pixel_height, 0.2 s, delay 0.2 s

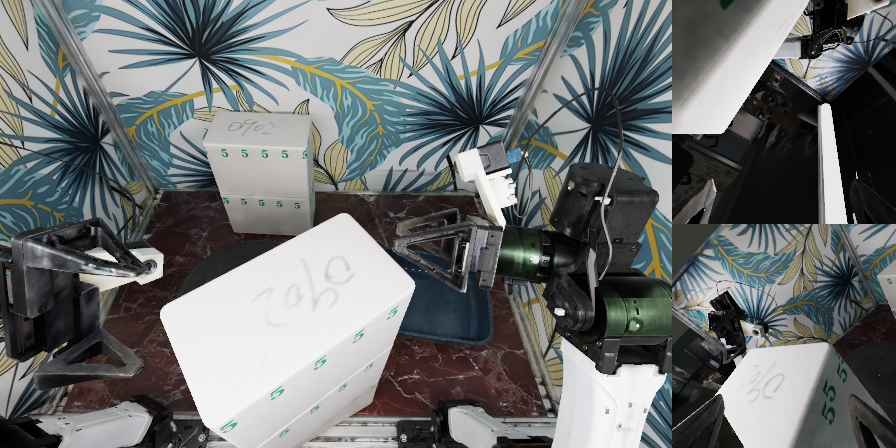R 86 316 240, -97 8 23, 22 64 73, 94. L -175 285 124, 96 4 -27, 18 -82 54, 94. Camera 877, 1 78 63, 100 -2 0

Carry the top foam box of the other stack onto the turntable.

R395193558502507497500 L113263641534487486500
